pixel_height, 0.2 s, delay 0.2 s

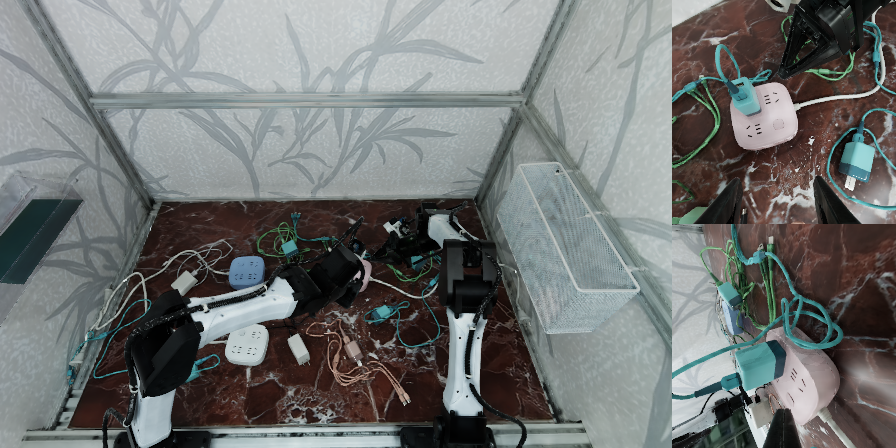R 112 832 568, -83 55 1, 55 83 -4, 0. L 28 767 458, 33 73 60, 83 8 -56, 50. Camera 902, 0 77 64, 100 0 0

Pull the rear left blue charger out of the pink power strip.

R374256077501502507500 L345271112516480486501
